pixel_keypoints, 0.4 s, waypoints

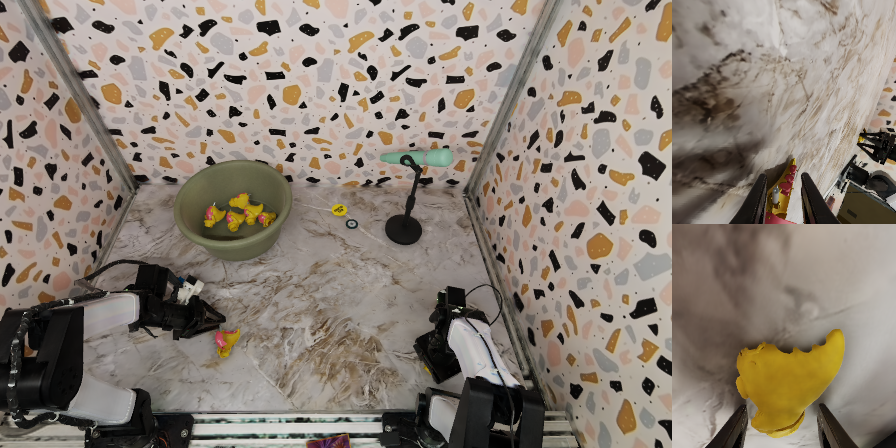R 227 343 851, -5 66 75, 44 69 -58, 49. L -296 245 888, 69 31 66, 67 -62 -41, 24. Camera 876, 3 -65 -76

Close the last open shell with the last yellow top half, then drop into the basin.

R608683500585692502604736498 L336638502386643506379654501
